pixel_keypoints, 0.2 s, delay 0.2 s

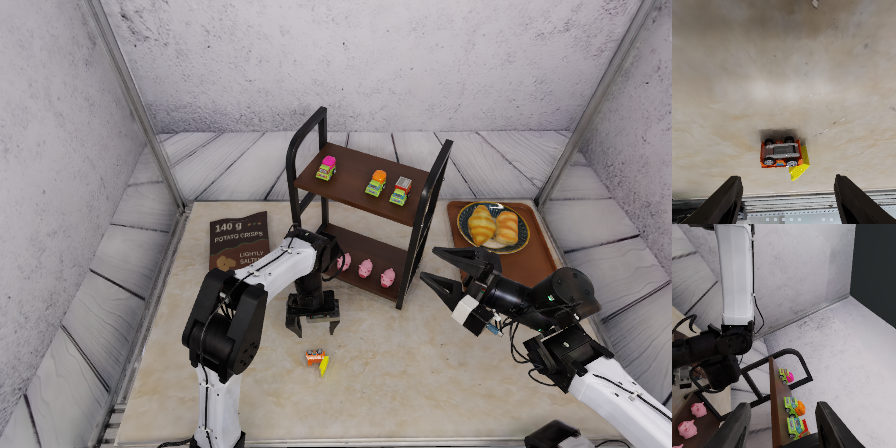R 161 68 635, -91 -39 13, 30 -84 -46, 46. L -47 243 887, 8 84 54, 100 -9 0, 64. Camera 893, 0 -67 -74

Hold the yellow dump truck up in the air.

R668607500588587502607535498 L475605494498665490458670485
